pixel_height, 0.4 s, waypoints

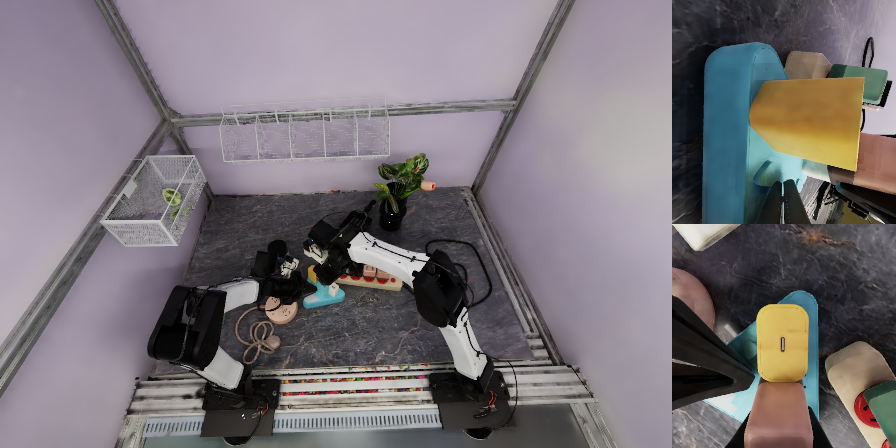R -60 793 410, -31 95 4, 67 19 72, 26. L -102 824 387, 79 58 20, 56 -81 16, 0. Camera 876, -3 78 62, 100 3 0

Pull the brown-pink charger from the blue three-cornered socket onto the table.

R322271110507500507474 L311295033492498508500
